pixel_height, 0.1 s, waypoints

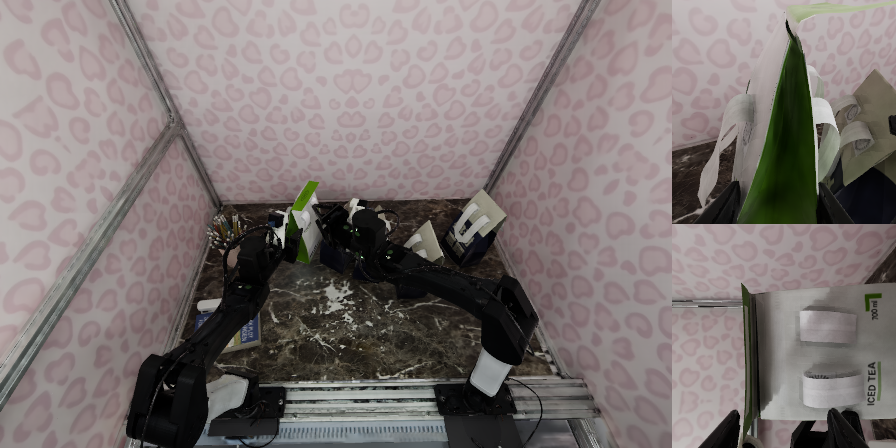R -57 572 503, -70 10 71, 10 99 -4, 53. L -135 635 503, 37 17 92, 93 0 -37, 48. Camera 893, -1 77 64, 100 1 0

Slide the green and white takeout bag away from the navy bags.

R318215321500502500501 L290235251496491501489
